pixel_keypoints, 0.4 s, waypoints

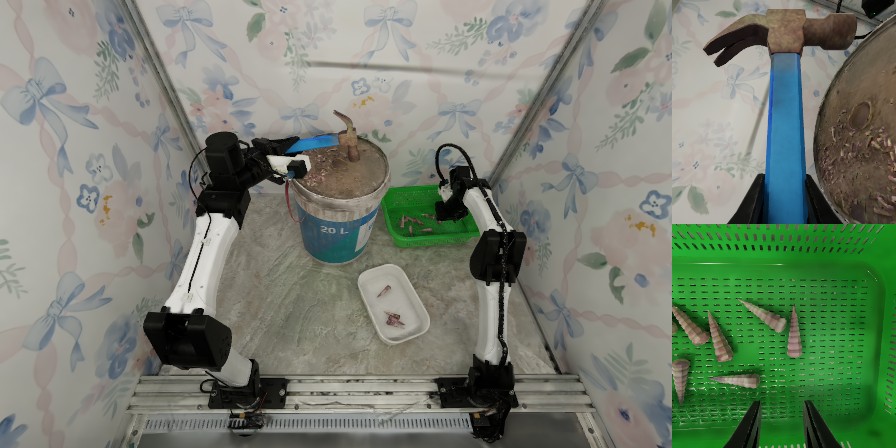R 407 -24 1056, 2 35 94, 99 -11 2, 30. L -98 -186 672, 69 -55 47, 19 76 62, 25. Camera 884, 1 -63 -78

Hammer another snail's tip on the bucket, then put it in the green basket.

R616465388593486401610493394 L419419500461391489458379512
